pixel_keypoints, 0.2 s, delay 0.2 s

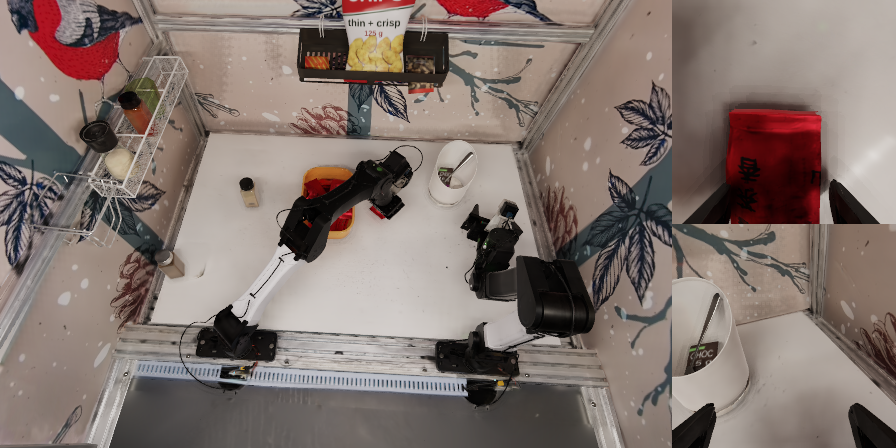R 430 -27 992, 34 -71 62, 93 35 -11, 85. L 157 -55 1139, 24 27 93, 67 65 -36, 62. Camera 974, 0 -51 -86

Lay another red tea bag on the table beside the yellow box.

R652534500 L536438420551471431532451428
